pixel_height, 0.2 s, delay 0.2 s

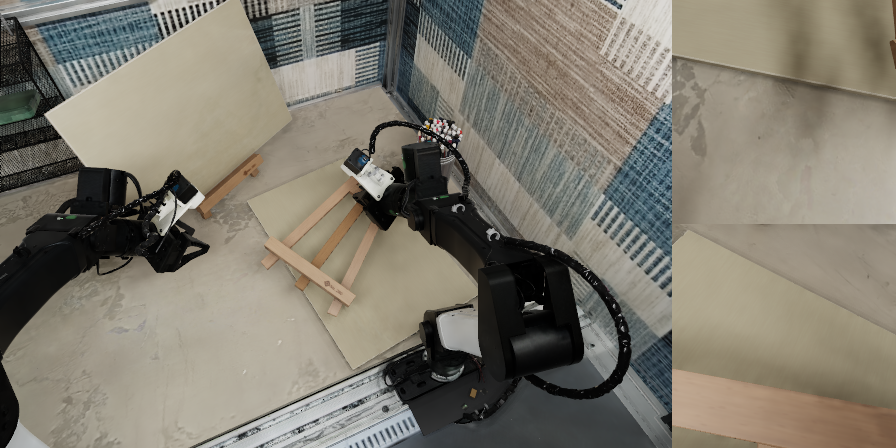R 50 730 600, -57 57 59, 58 -24 78, 18. L -250 710 478, 57 70 43, 65 -6 -76, 46. Camera 863, 0 81 59, 100 0 0

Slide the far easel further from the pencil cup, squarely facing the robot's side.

R386206053468526493487 L212208108529472573501
